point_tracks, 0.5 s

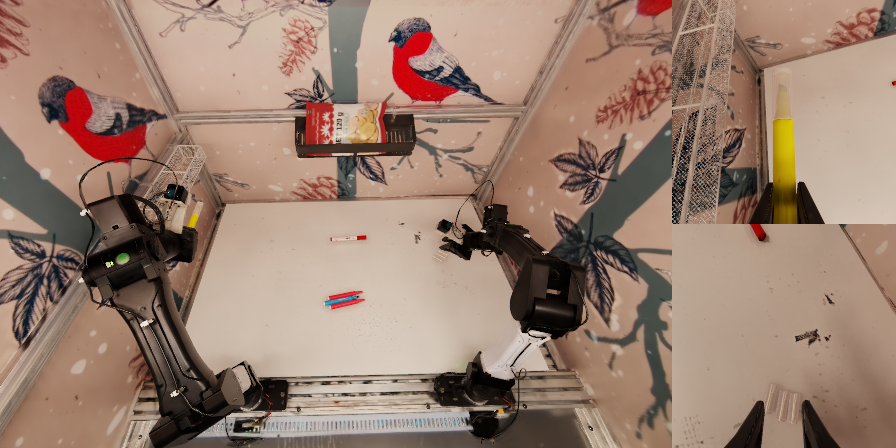R 374 69 936, -47 13 87, 42 -84 36, 28. L -341 25 620, -10 -15 98, 97 19 13, 14. Camera 881, -1 -64 -77
0: (476.8, 241.2, 0.831)
1: (442.6, 250.0, 0.927)
2: (446.5, 238.0, 0.944)
10: (157.9, 247.3, 0.502)
11: (194.4, 236.3, 0.623)
12: (178.7, 233.6, 0.618)

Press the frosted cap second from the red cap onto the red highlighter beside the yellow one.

0: (468.0, 248.1, 0.880)
1: (438.8, 258.5, 0.977)
2: (445.2, 249.6, 0.998)
10: (106.1, 234.5, 0.491)
11: (142.8, 228.5, 0.610)
12: (132.7, 227.0, 0.605)
